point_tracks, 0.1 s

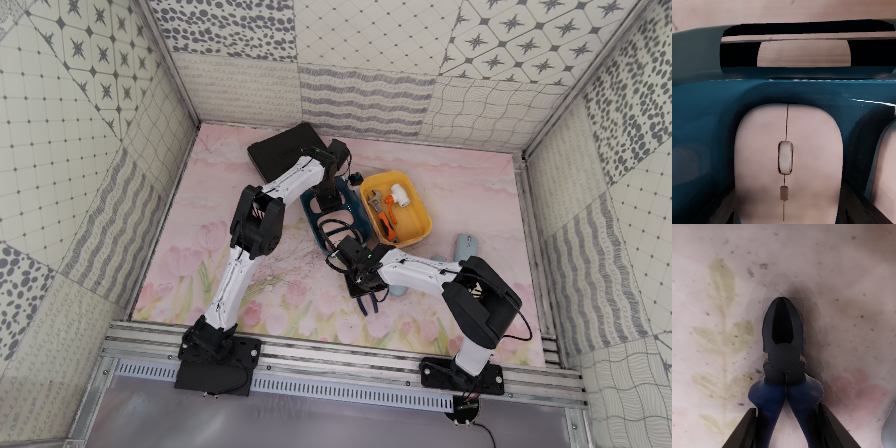R 73 174 999, -5 35 93, 96 -23 14, 42. L -26 -71 1121, 5 34 94, 37 87 -33, 64. Camera 983, 2 -47 -88
0: (368.2, 277.3, 0.887)
1: (351.6, 289.3, 0.995)
2: (372.8, 283.7, 1.003)
10: (324.4, 184.5, 1.008)
11: (332.4, 212.9, 1.107)
12: (322.8, 190.2, 1.134)

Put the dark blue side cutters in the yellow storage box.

0: (368.2, 277.3, 0.887)
1: (358.8, 287.4, 0.998)
2: (365.6, 285.6, 1.000)
10: (324.3, 184.1, 1.007)
11: (332.1, 212.5, 1.106)
12: (322.4, 190.1, 1.133)
